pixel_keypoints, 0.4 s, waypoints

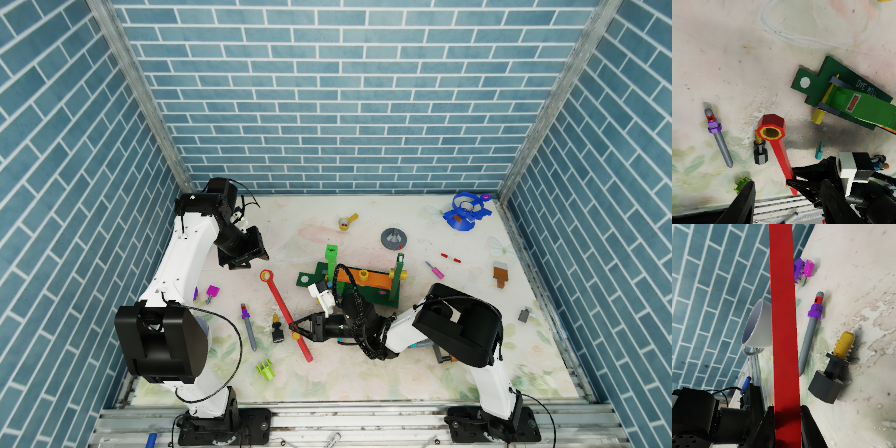R -104 259 847, -97 7 25, 25 18 95, 17. L -194 89 816, 30 48 82, 91 -40 -9, 47. Camera 903, 1 -64 -77

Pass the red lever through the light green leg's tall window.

R503641486455634484457633466 L398524505440551494414572493
